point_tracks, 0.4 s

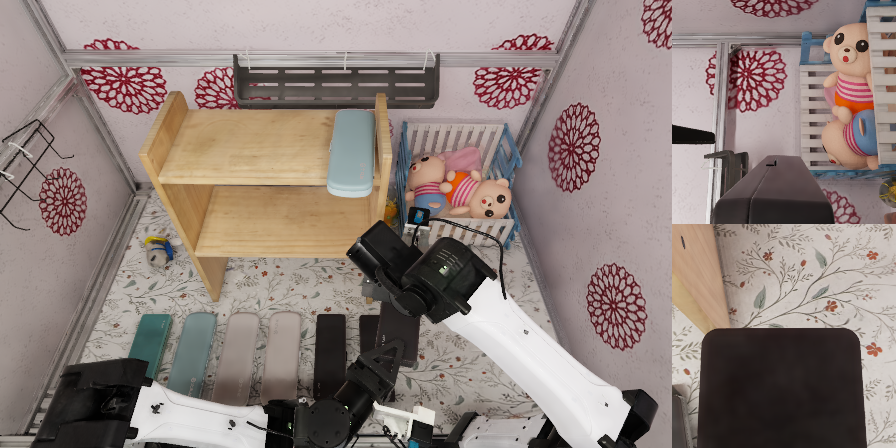R 121 94 670, 15 5 99, 98 15 -15, 91. L 97 211 644, 66 -57 48, -1 63 77, 26. Camera 883, 0 -64 -77
0: (409.6, 286.5, 0.551)
1: (374.6, 273.3, 0.678)
2: (439.8, 284.6, 0.662)
10: (347.8, 410.9, 0.586)
11: (393.3, 357.4, 0.662)
12: (396.9, 346.7, 0.626)

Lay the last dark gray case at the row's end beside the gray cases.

0: (407.1, 298.0, 0.578)
1: (372.9, 282.9, 0.705)
2: (435.7, 294.1, 0.689)
10: (347.8, 411.0, 0.586)
11: (394.4, 354.6, 0.651)
12: (395.9, 349.9, 0.636)
